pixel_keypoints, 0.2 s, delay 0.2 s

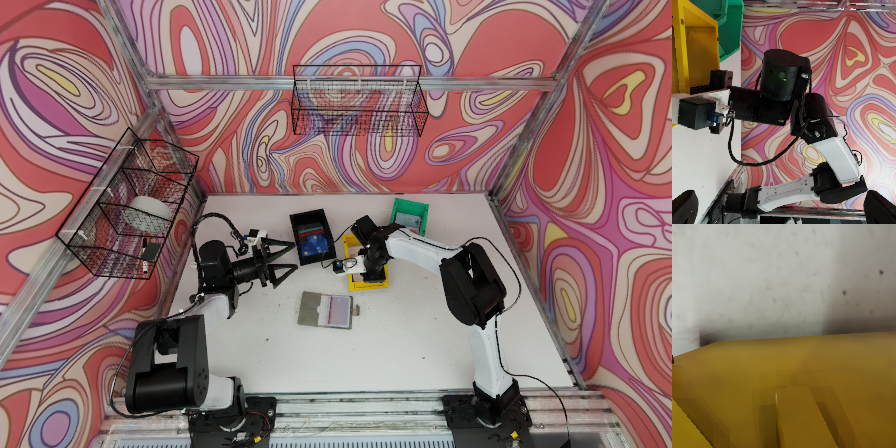R 93 161 979, -15 51 84, -10 -86 50, 0. L -114 85 795, 94 -24 25, 3 -66 -75, 90. Camera 878, 0 -64 -77

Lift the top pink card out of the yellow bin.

R540560489532590487531581488 L408570500454529496457569503
